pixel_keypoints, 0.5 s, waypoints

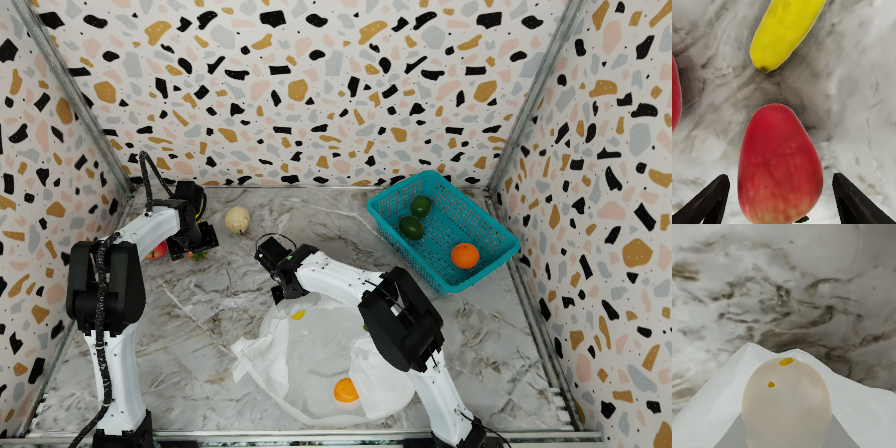R -99 199 944, -10 48 87, 92 -28 26, 43. L -376 68 1037, -16 38 91, 91 -31 28, 75. Camera 888, 1 -63 -77

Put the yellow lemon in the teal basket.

R462596497451626499472615496 L353513501381527502343547500
